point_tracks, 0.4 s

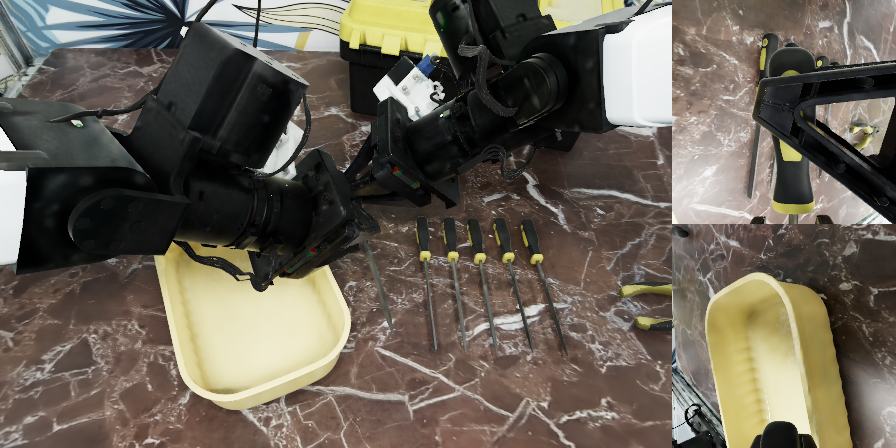R 15 -34 476, -72 32 62, 70 37 61, 15. L 19 8 437, 65 15 75, 68 -55 -48, 25. Camera 481, -1 -63 -78
0: (458.4, 136.2, 0.402)
1: (339.6, 181.6, 0.466)
2: (363.4, 196.3, 0.487)
10: (254.6, 211.1, 0.347)
11: (375.4, 219.6, 0.426)
12: (340.5, 246.2, 0.448)

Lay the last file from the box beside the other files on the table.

0: (499.7, 137.7, 0.412)
1: (392.5, 190.7, 0.491)
2: (406.6, 197.6, 0.501)
10: (184.3, 184.7, 0.333)
11: (327.8, 206.8, 0.407)
12: (282.8, 236.1, 0.436)
